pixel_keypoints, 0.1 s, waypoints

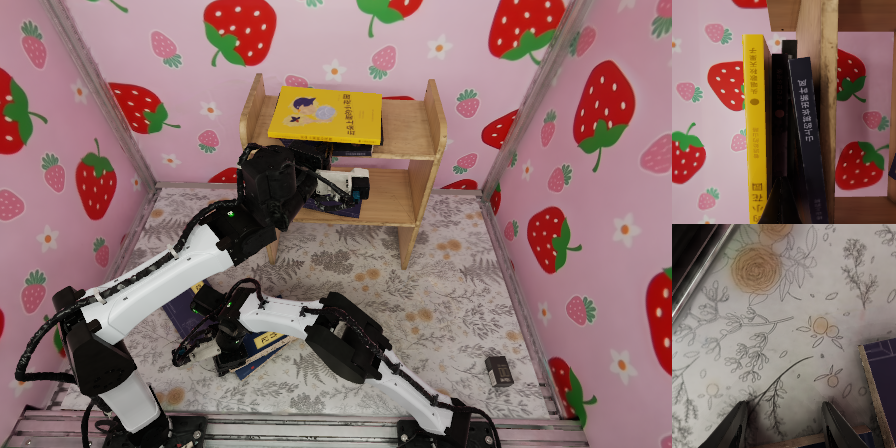R -282 330 835, -42 74 52, -49 -67 55, 57. L -18 -143 654, 42 -69 60, -3 65 76, 0. Camera 872, 1 -64 -77

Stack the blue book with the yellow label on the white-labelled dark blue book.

R408660499403727500391683503 L461449507491395507492383507
